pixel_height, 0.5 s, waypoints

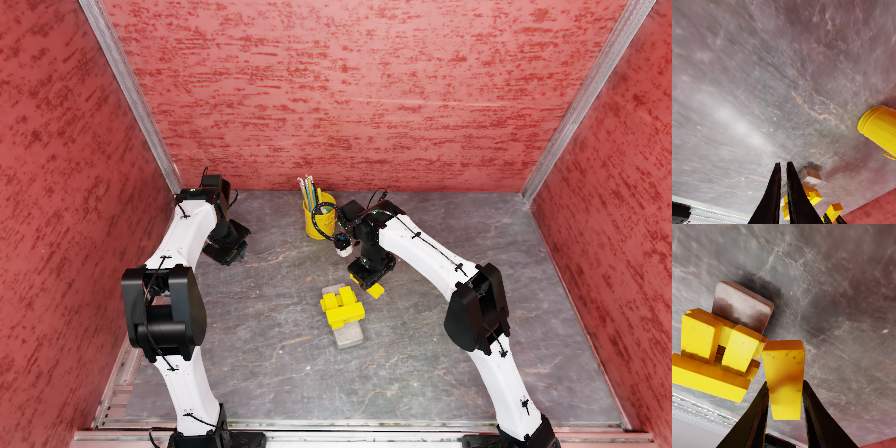R 90 789 457, 0 100 -1, 70 0 71, 29. L -235 759 509, 11 99 13, 55 -17 81, 4. Camera 888, 1 78 63, 100 -1 0

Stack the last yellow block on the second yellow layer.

R356285105500444500493 L239257129500500500499
